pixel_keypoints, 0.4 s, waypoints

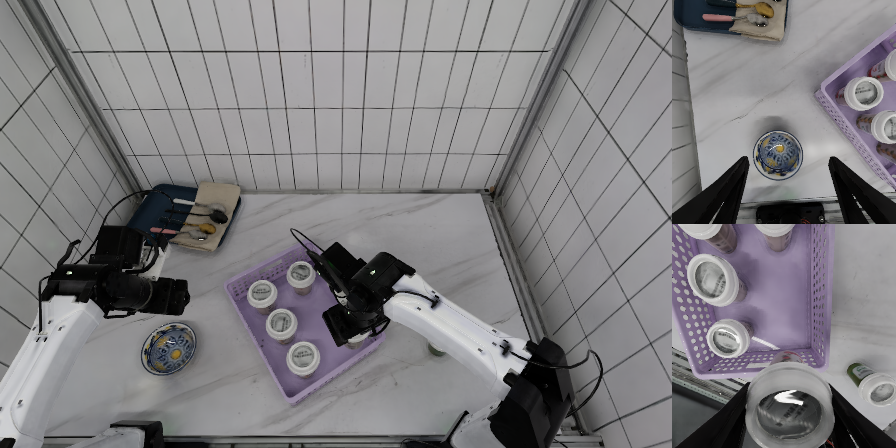R 35 205 766, -10 49 86, 88 -37 31, 70. L -353 152 781, 4 27 96, 100 7 -6, 85. Camera 889, 0 -64 -77

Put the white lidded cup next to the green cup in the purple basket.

R511605514485641519523618512 L298601500356613500305607500
